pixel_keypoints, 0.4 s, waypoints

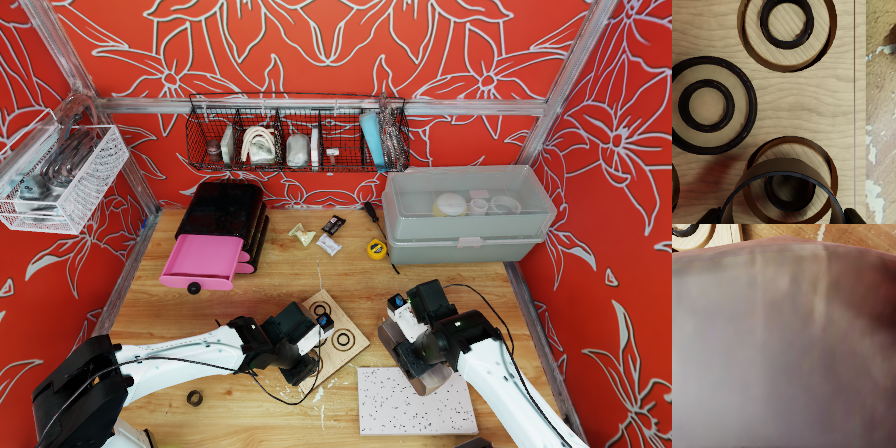R 166 275 746, -11 45 89, 86 -41 31, 65. L -72 312 811, 32 44 84, 59 60 -54, 57. Camera 877, -1 -66 -75

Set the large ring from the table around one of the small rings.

R598683510570706513586690498 L449693508480720510464683505
